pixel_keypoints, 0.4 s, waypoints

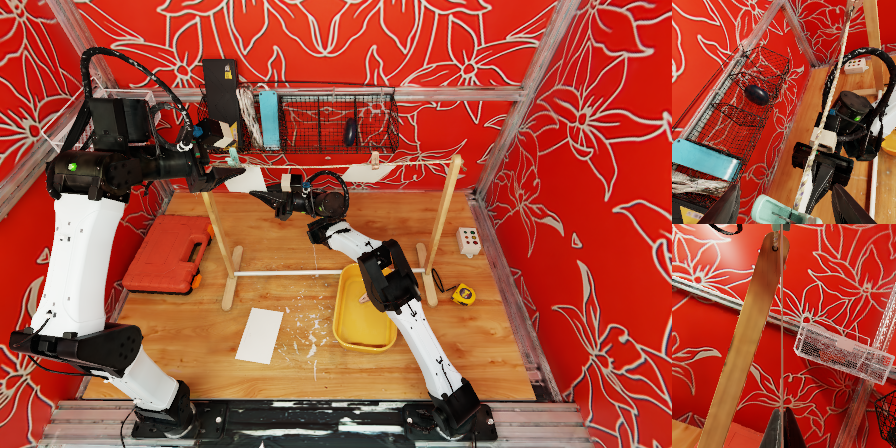R -195 -77 782, -91 -16 -37, 4 -95 32, 1. L -197 -128 624, 75 -20 63, 34 93 -11, 59. Camera 871, -1 -64 -77

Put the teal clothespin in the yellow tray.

R468466501421455504421449501 L332407498405430498391370499
